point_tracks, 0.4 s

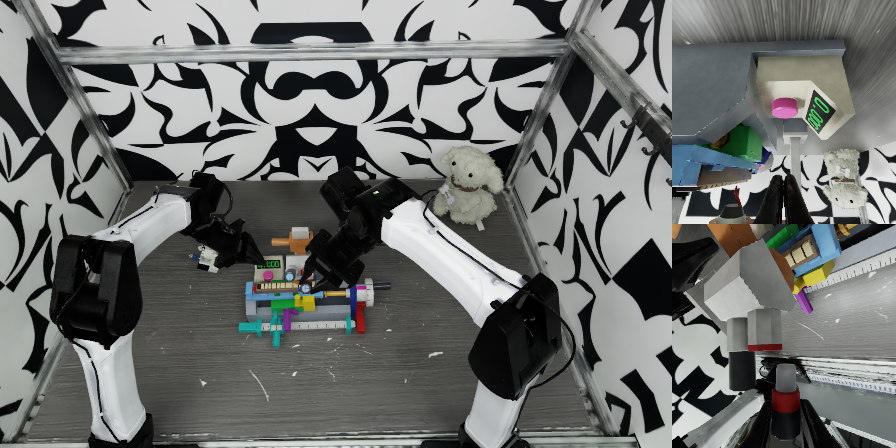R -47 108 731, -57 62 54, 75 66 4, 19. L -176 81 910, 63 50 59, 0 -77 64, 0. Camera 861, 0 -64 -77
0: (348.9, 244.5, 0.666)
1: (302.0, 276.1, 0.730)
2: (318.1, 290.1, 0.731)
10: (215.6, 234.5, 0.839)
11: (259.1, 256.2, 0.916)
12: (258.0, 263.5, 0.904)

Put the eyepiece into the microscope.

0: (348.9, 239.0, 0.661)
1: (302.7, 271.6, 0.725)
2: (312.9, 280.9, 0.727)
10: (215.6, 234.5, 0.839)
11: (259.0, 256.3, 0.916)
12: (257.9, 263.6, 0.903)
